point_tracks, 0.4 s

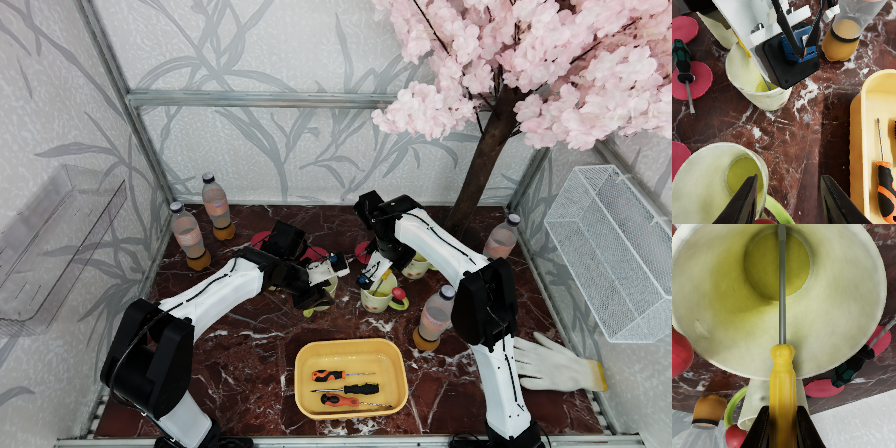R 150 100 944, 20 46 87, -72 -53 45, 16. L -20 161 856, 64 39 67, 21 74 -63, 46. Camera 886, 2 -67 -74
0: (390.2, 243.6, 0.840)
1: (399.0, 266.7, 0.936)
2: (388.1, 258.6, 0.952)
10: (290.8, 277.8, 0.776)
11: (330.3, 304.9, 0.835)
12: (324.7, 280.6, 0.877)

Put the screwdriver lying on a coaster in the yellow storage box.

0: (398.7, 230.0, 0.797)
1: (401.9, 250.0, 0.903)
2: (395.7, 245.0, 0.910)
10: (296.5, 253.7, 0.829)
11: (338.5, 275.4, 0.884)
12: (329.9, 253.5, 0.929)
